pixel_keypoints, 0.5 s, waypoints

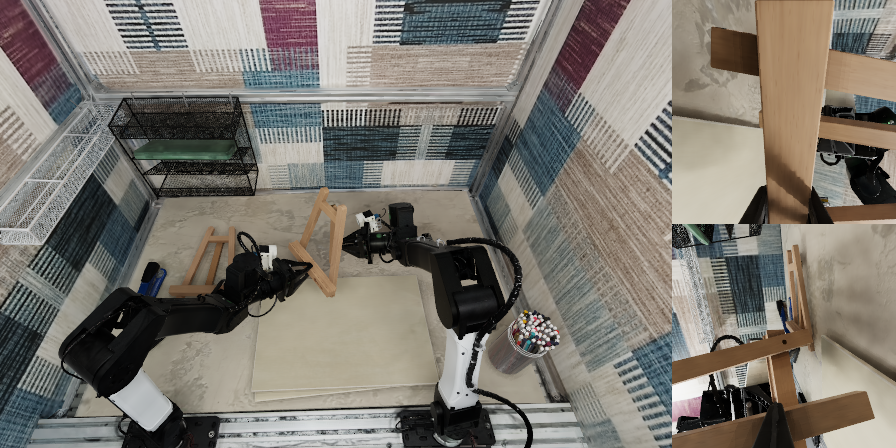R 9 55 907, -97 5 25, 21 71 68, 0. L -77 119 872, 78 -24 58, 23 -74 -63, 23. Camera 879, -1 -63 -78

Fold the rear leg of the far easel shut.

R530542457484538457486544459 L429592502471565511470572495
